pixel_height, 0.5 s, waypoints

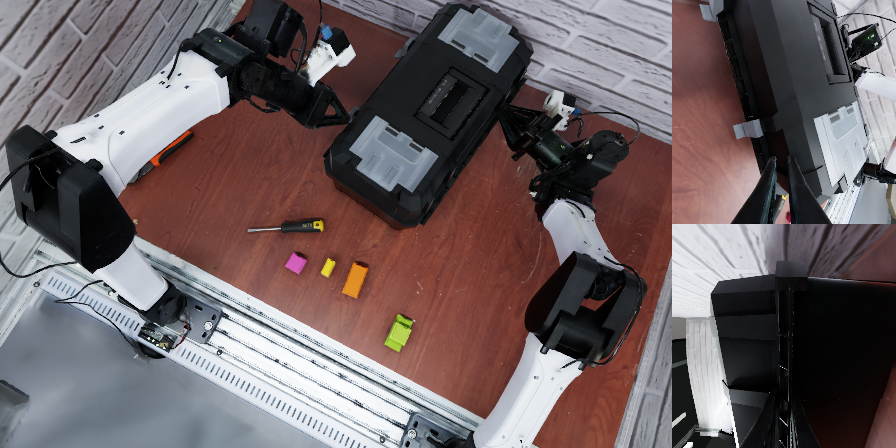R 322 647 374, -68 2 73, 0 100 -2, 12. L 3 580 324, 72 69 -2, 49 -54 -68, 10. Camera 754, -1 97 22, 100 1 0

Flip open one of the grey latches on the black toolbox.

R503111108500500500488 L351072174470485462531
